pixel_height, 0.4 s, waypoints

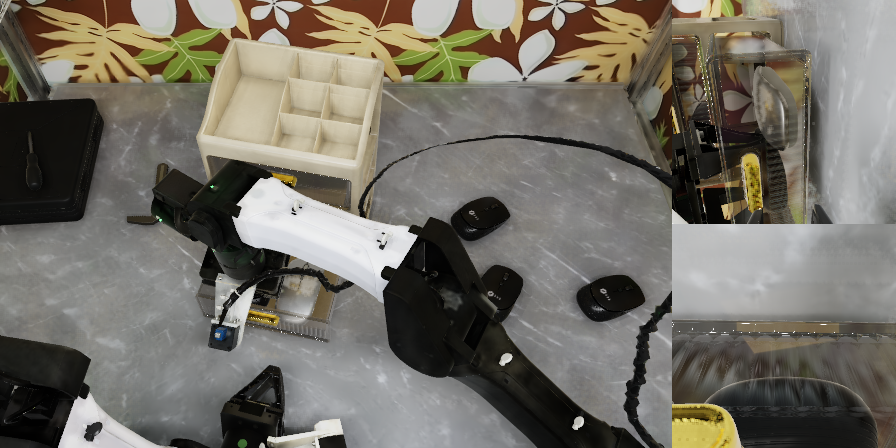R -119 735 411, 1 98 18, -98 -3 20, 59. L -81 723 264, 23 25 94, -7 97 -24, 21. Camera 779, 0 82 57, 100 0 0

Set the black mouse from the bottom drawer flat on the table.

R255266099502500503495 L272380056500500500499
